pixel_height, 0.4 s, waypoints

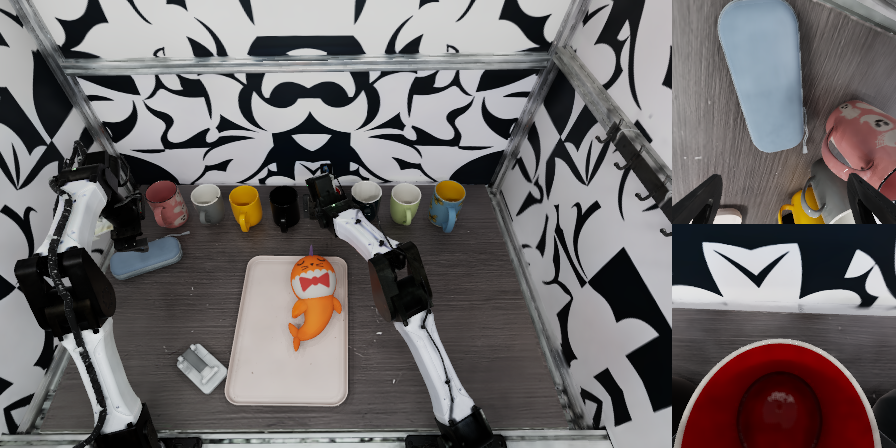R -28 839 746, -6 64 77, 100 0 8, 85. L -481 768 583, 0 97 23, -27 -22 94, 93. Camera 897, 0 78 62, 100 0 0

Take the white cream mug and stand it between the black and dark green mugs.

R326207053499500499480 L138241109486492502501
